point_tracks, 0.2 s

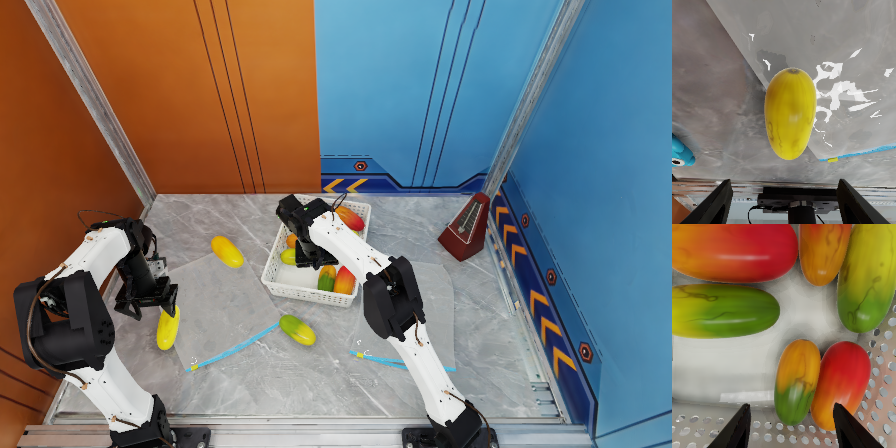R -42 102 955, 10 45 89, 99 -9 -7, 60. L -434 215 857, 3 81 58, 99 -8 6, 77. Camera 890, 1 -65 -76
0: (313.6, 244.2, 0.849)
1: (305.6, 263.4, 0.958)
2: (335.4, 261.1, 0.953)
10: (137.8, 277.3, 0.787)
11: (176.0, 311.6, 0.860)
12: (134.5, 315.4, 0.854)

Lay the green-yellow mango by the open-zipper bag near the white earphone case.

0: (316.3, 241.5, 0.853)
1: (310.7, 259.5, 0.965)
2: (339.9, 258.6, 0.954)
10: (137.8, 277.3, 0.787)
11: (176.0, 311.6, 0.860)
12: (134.4, 315.5, 0.854)
